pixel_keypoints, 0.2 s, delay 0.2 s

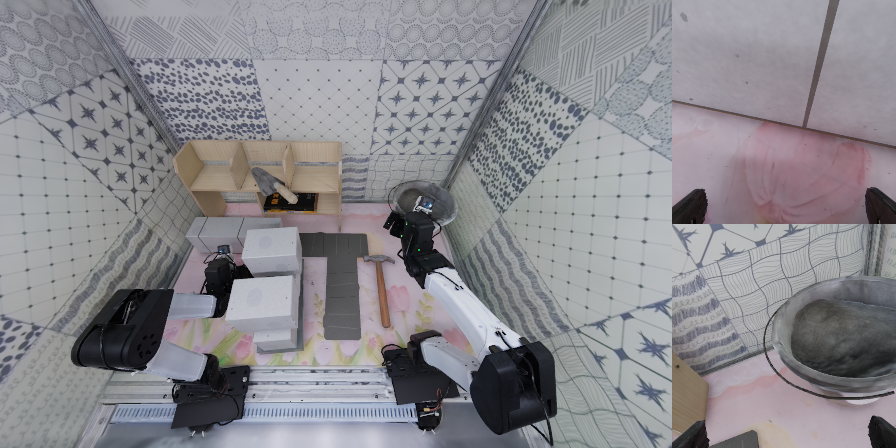R 234 -21 723, 17 -51 84, 94 35 2, 88. L -379 154 841, -18 -32 93, 98 -16 14, 88. Camera 804, 0 -63 -78

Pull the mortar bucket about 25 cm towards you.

R576518508562485516584503512 L390576476414551477391559493
